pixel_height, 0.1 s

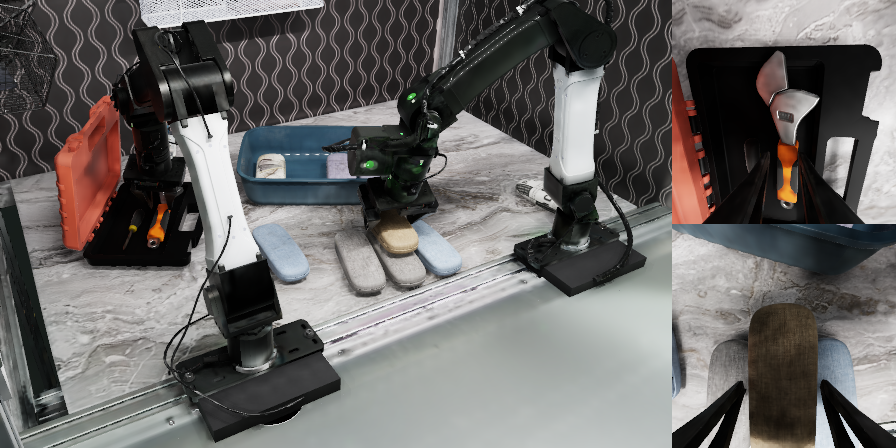R 103 603 933, -14 93 35, 95 2 32, 78. L -322 621 1015, -8 97 23, 100 8 2, 34. Camera 667, 1 55 84, 100 -1 0

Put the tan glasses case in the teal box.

R389225056500500497499 L162212028496500498501
